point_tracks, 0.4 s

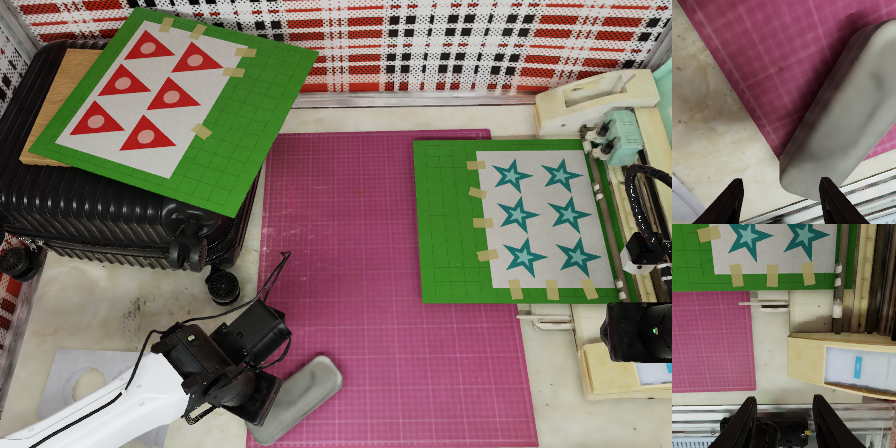R 369 140 694, 4 22 97, 100 -1 -4, 43. L -128 252 811, 9 42 90, 89 36 -26, 53. Camera 902, -4 -46 -89
0: (679.3, 331.0, 0.577)
1: (600.3, 334.0, 0.695)
2: (650.5, 333.9, 0.692)
10: (228.3, 380.5, 0.702)
11: (271.3, 404.2, 0.801)
12: (229.6, 382.4, 0.820)

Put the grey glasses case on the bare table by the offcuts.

0: (679.4, 331.0, 0.577)
1: (600.6, 334.2, 0.695)
2: (650.3, 334.0, 0.692)
10: (263.2, 392.2, 0.693)
11: (314.2, 425.2, 0.783)
12: (268.9, 366.5, 0.825)
